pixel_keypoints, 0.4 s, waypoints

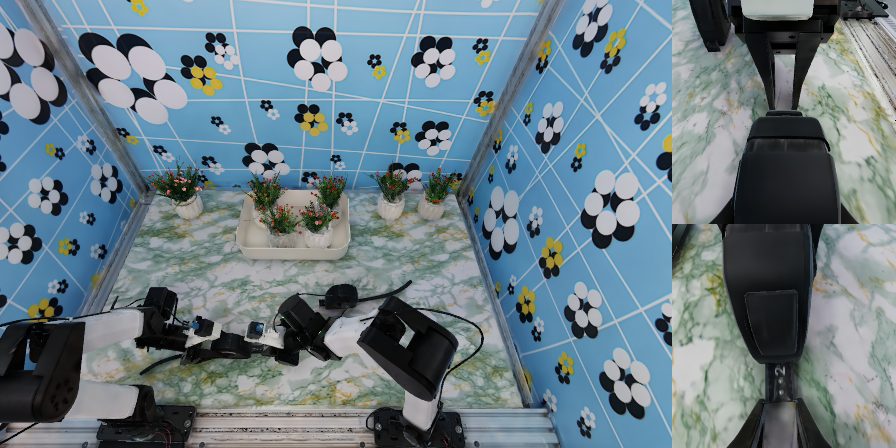R -176 318 834, -76 40 51, 2 -78 63, 22. L -277 304 812, 85 32 41, 0 79 -62, 43. Camera 873, 3 -62 -78

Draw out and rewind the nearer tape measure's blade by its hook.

R499672500464693509465681492 L339669500389688517390675484
